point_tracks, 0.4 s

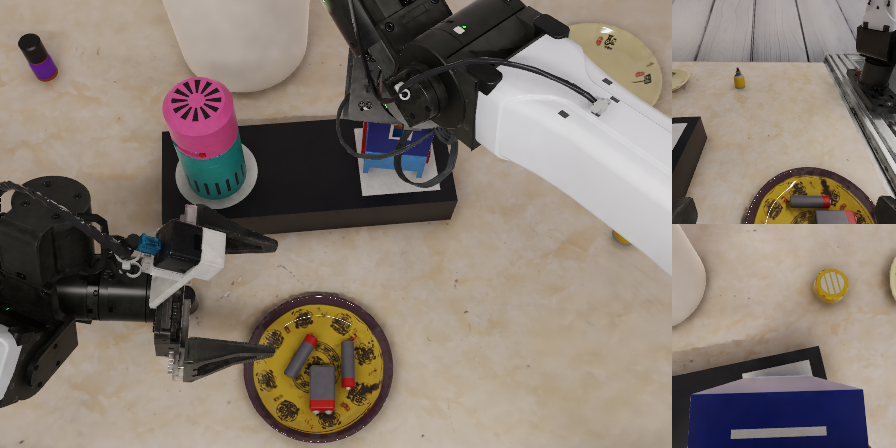R 67 -129 669, 3 -19 98, 100 10 -2, 64. L -68 64 636, 98 7 18, 2 90 -43, 93. Camera 745, 2 -42 -91
0: (417.0, 86.2, 0.551)
1: (362.6, 81.9, 0.669)
2: (451.9, 90.3, 0.668)
10: (120.5, 289.6, 0.614)
11: (258.3, 358.7, 0.612)
12: (261.8, 238.6, 0.661)

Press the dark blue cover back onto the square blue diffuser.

0: (414.4, 96.6, 0.564)
1: (384.2, 94.6, 0.682)
2: (428.6, 98.8, 0.681)
10: (120.5, 289.6, 0.614)
11: (258.3, 359.3, 0.612)
12: (261.8, 237.9, 0.660)
